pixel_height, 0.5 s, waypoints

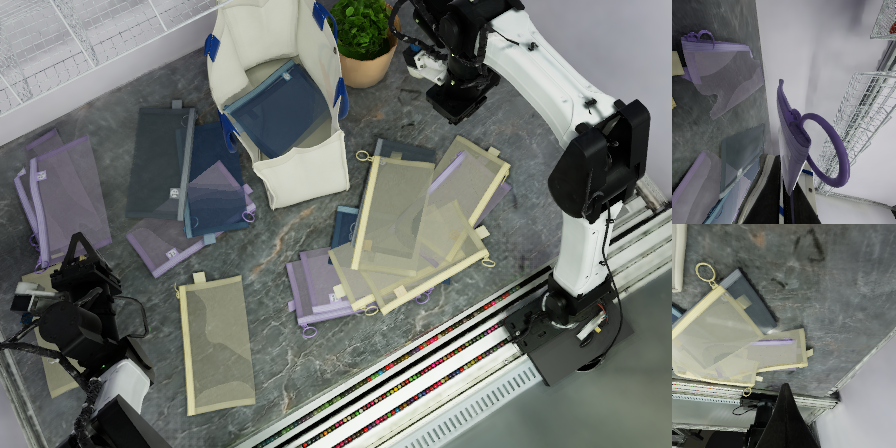R 201 863 414, 9 99 -11, 73 0 68, 0. L -411 879 203, -35 21 91, -9 -98 18, 3. Camera 1010, 0 97 26, 100 0 0

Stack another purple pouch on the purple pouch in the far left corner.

R457116147 L053218074500490500497
